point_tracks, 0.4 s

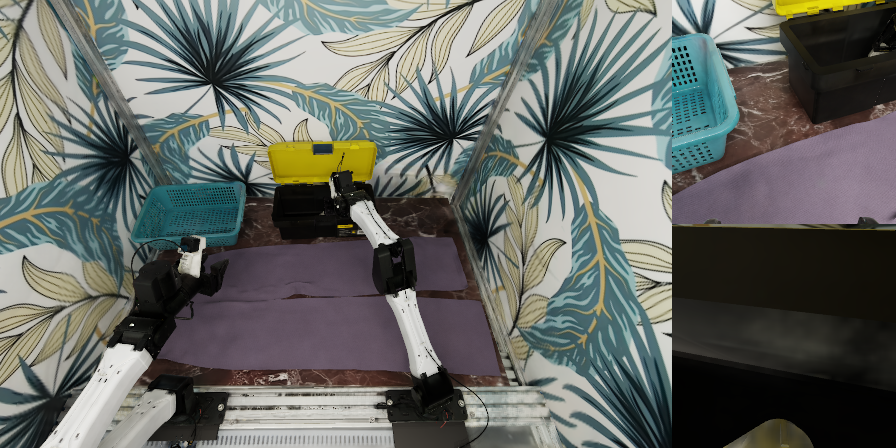R -20 -61 1095, -34 2 94, 94 -6 34, 37. L -315 94 770, 25 -46 85, 96 22 -16, 58. Camera 891, 1 -63 -77
0: (342.4, 204.6, 0.983)
1: (323.2, 207.6, 1.086)
2: (337.7, 207.0, 1.105)
10: (182.5, 290.5, 0.668)
11: (228.1, 263.9, 0.764)
12: (201.1, 256.7, 0.777)

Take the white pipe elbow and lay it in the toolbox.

0: (343.4, 204.8, 0.994)
1: (325.2, 206.9, 1.098)
2: (338.4, 206.5, 1.115)
10: (184.4, 293.6, 0.682)
11: (228.4, 269.2, 0.782)
12: (201.7, 262.5, 0.794)
